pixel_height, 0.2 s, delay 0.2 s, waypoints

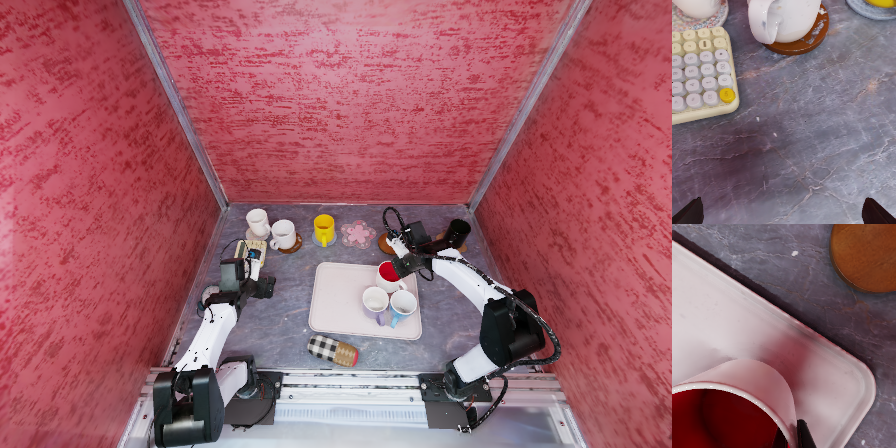R 212 807 485, -20 91 36, 88 0 47, 7. L -258 818 446, 14 72 68, 98 0 -20, 91. Camera 928, 0 76 64, 100 0 0

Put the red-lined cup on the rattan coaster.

R406254119500512499493 L261279110500500500501
